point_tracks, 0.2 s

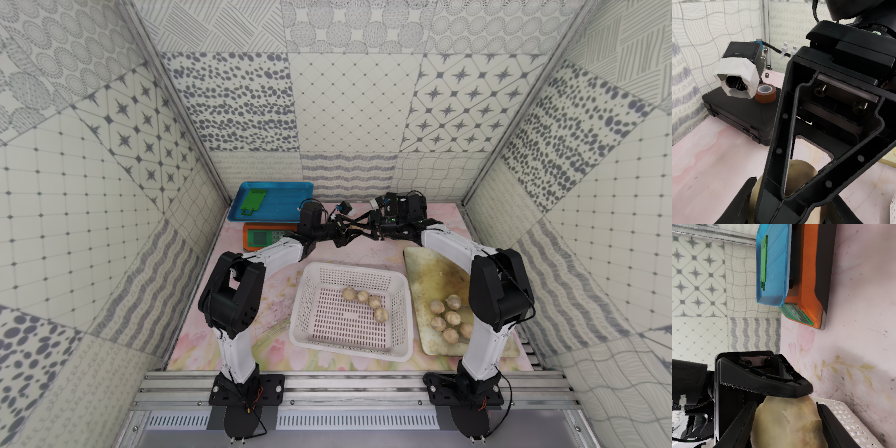R 72 8 777, -93 5 38, 34 56 76, 43. L 70 14 781, 89 -11 44, 38 70 -60, 44. Camera 799, 0 -63 -77
0: (392.3, 224.7, 0.732)
1: (354.3, 221.2, 0.753)
2: (359.2, 231.2, 0.801)
10: (324.7, 232.2, 0.728)
11: (360.4, 234.7, 0.762)
12: (352.3, 221.5, 0.800)

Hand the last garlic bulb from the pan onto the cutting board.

0: (392.7, 225.3, 0.732)
1: (354.9, 222.4, 0.755)
2: (359.4, 231.5, 0.799)
10: (324.0, 231.7, 0.727)
11: (361.8, 238.2, 0.751)
12: (350.1, 218.4, 0.809)
